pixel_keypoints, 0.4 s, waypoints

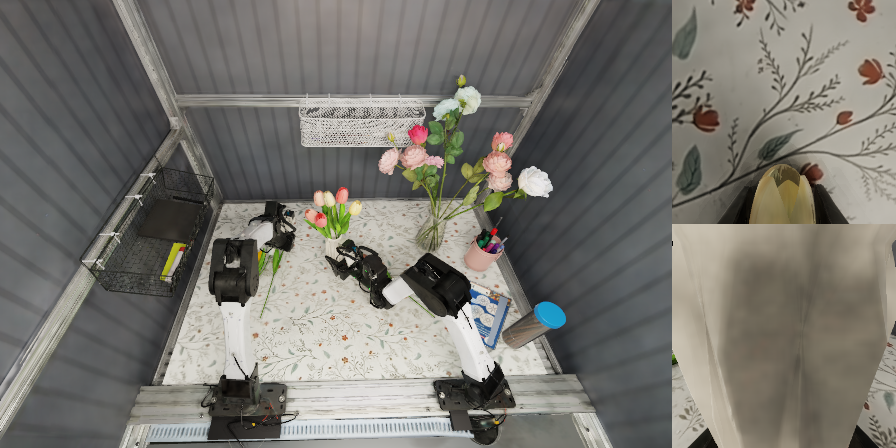R -4 102 969, -70 -47 53, 71 -54 45, 61. L -192 80 1064, 13 30 94, 95 24 -21, 37. Camera 887, 0 -64 -77

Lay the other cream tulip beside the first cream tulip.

R524570500492551502506533497 L432518311456525335438517339
